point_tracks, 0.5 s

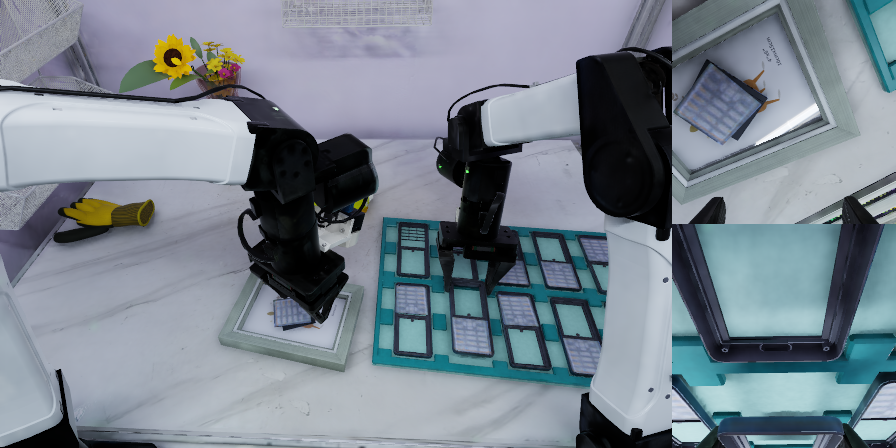R 203 93 649, -3 92 39, 99 8 -12, 54. L -42 101 556, 6 72 69, 77 41 -49, 60. Camera 558, -2 -73 -68
0: (480.7, 211.5, 0.602)
1: (443.7, 282.0, 0.654)
2: (493.0, 286.7, 0.645)
10: (291.8, 236.9, 0.473)
11: (326.8, 316.8, 0.536)
12: (282.0, 286.1, 0.576)

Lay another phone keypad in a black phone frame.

0: (480.5, 212.3, 0.603)
1: (448.3, 283.2, 0.654)
2: (488.3, 286.8, 0.647)
10: (285.9, 235.9, 0.519)
11: (320.7, 301.5, 0.594)
12: (267.1, 290.8, 0.608)
